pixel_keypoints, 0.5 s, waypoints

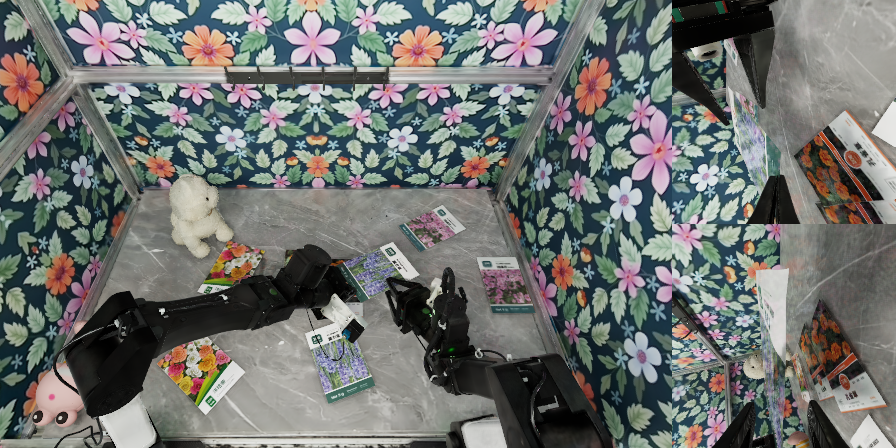R 125 146 873, -52 -47 72, 3 82 57, 39. L 34 149 848, 68 9 73, -54 73 41, 2. Camera 885, 0 -63 -77

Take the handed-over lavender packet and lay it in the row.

R591646502556578500554609505 L477604499514603498517596501
